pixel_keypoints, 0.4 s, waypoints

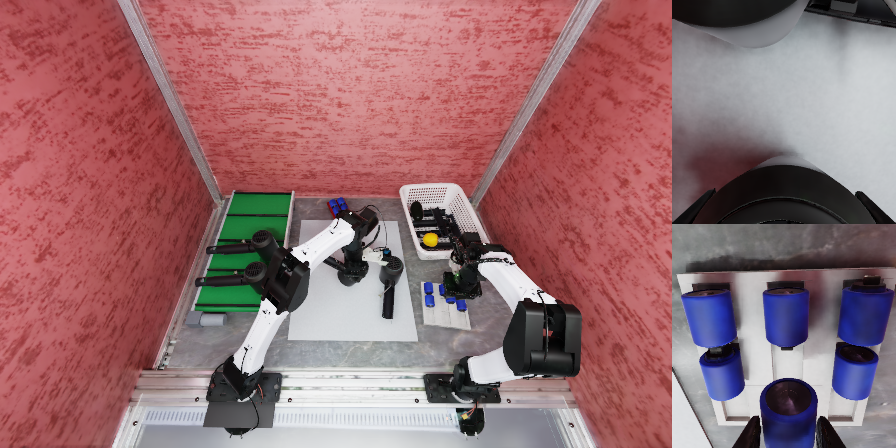R 371 228 862, -2 62 78, 99 12 -7, 28. L 72 157 922, 15 68 72, -5 73 -68, 73. Camera 893, 1 -63 -78

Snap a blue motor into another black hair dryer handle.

R630580500612606499619607501 L518564425521618411532603377
